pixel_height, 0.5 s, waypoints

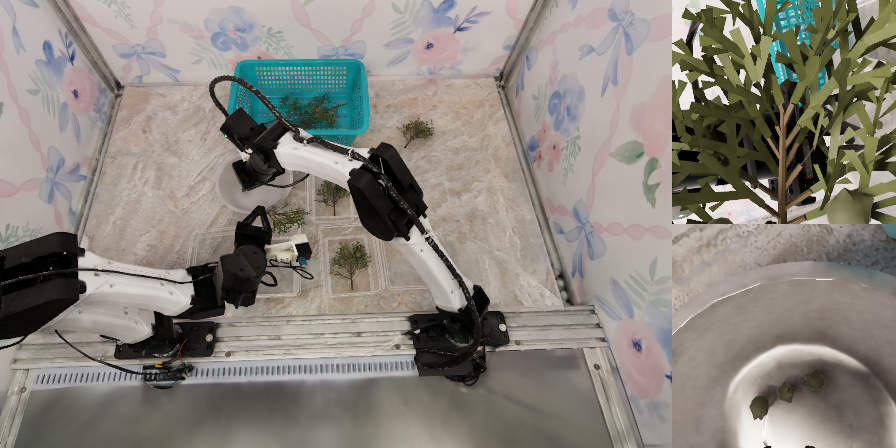R -200 778 530, -36 88 29, 82 15 56, 13. L -155 694 386, 7 16 98, -23 96 -14, 7. Camera 838, 0 89 46, 100 0 0

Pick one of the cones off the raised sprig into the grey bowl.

R252181044501495500487 L260213144500500500493
